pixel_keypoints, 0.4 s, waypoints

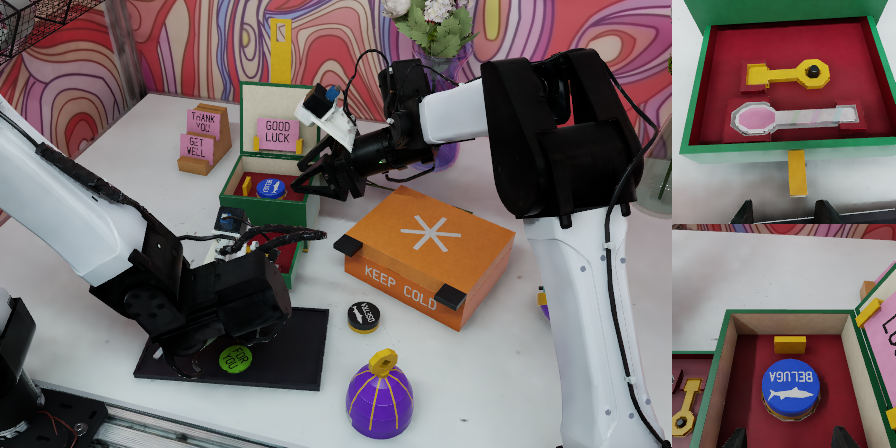R -47 -70 811, -89 24 38, 15 -64 76, 44. L -127 94 733, 10 -3 99, 99 14 -9, 29. Camera 566, 0 -77 -64

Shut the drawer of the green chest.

R544394501463452499472412504 L377626490427598490387592491
